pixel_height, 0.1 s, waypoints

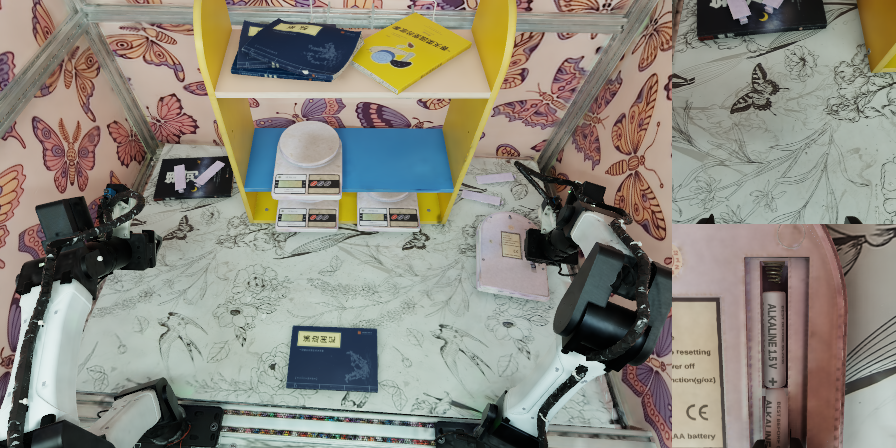R 455 795 459, 6 96 29, 98 0 -20, 10. L -378 648 410, 4 72 69, 100 0 -5, 60. Camera 848, 0 82 57, 100 1 0

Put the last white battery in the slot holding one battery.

R535256051500500500513 L143241199500500500501
